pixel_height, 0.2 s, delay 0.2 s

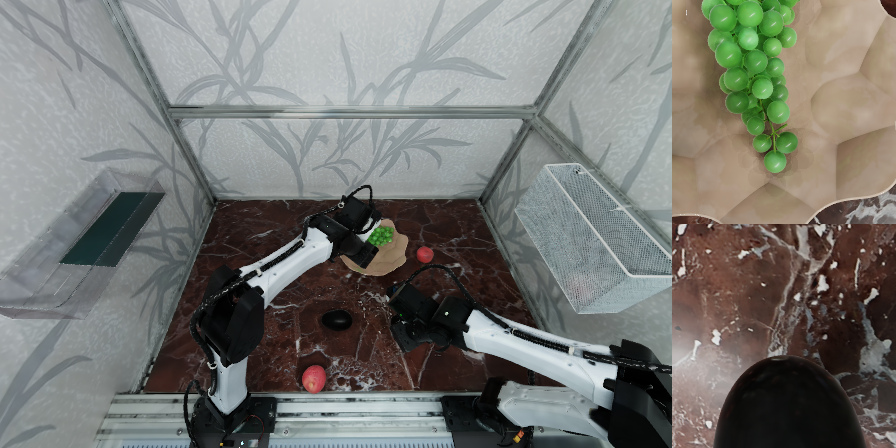R 186 731 228, -12 97 23, 89 0 46, 53. L 73 643 436, 35 85 40, 74 1 -67, 73. Camera 798, 0 77 64, 100 0 0

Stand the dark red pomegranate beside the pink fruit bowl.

R426296087498528499485 L344294142485488517508
